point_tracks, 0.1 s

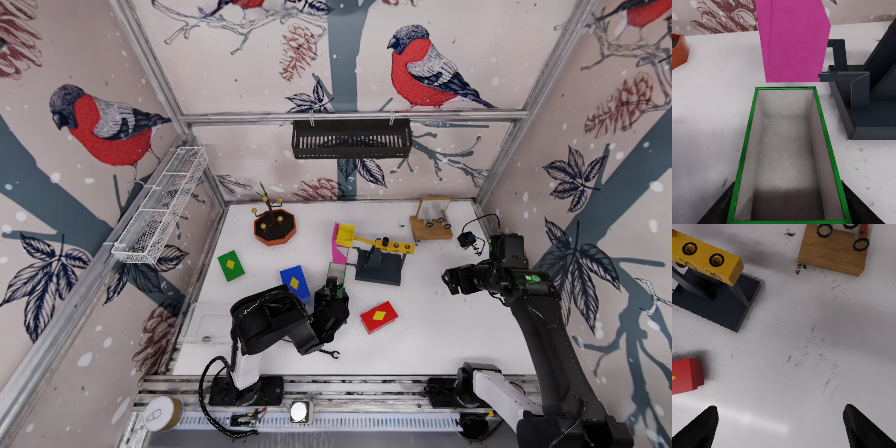R 345 141 760, -13 10 99, 97 -21 15, 84. L -7 227 934, 14 -47 87, 99 11 -10, 61. Camera 899, -2 -64 -77
0: (488.7, 278.7, 0.641)
1: (442.4, 279.1, 0.752)
2: (476.1, 270.1, 0.768)
10: (328.3, 316.9, 0.830)
11: (345.6, 291.6, 0.931)
12: (322.4, 288.4, 0.938)

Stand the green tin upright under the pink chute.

0: (488.7, 278.7, 0.641)
1: (442.3, 279.1, 0.752)
2: (476.2, 270.1, 0.768)
10: (331.7, 307.7, 0.847)
11: (348.3, 284.4, 0.947)
12: (328.5, 281.0, 0.956)
